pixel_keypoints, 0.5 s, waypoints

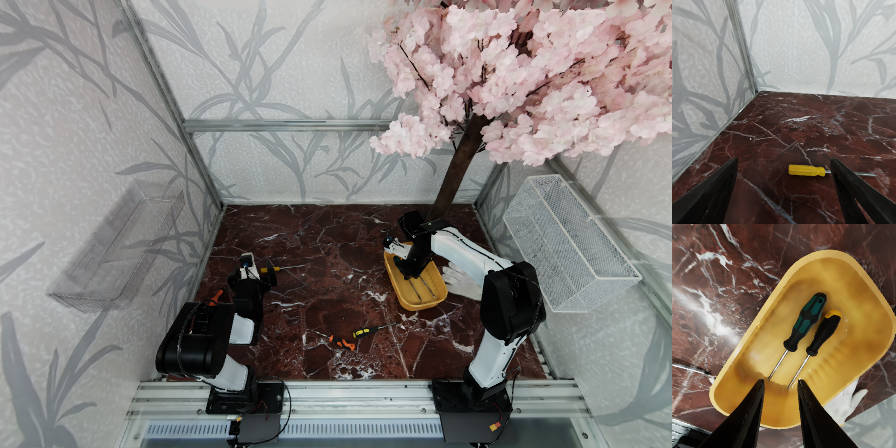R 246 154 910, 1 54 84, 65 -65 41, 33. L -273 140 906, -22 -59 77, 97 -15 17, 95. Camera 900, 0 -64 -77

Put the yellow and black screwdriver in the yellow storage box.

R554594423545635411544606434 L418606500
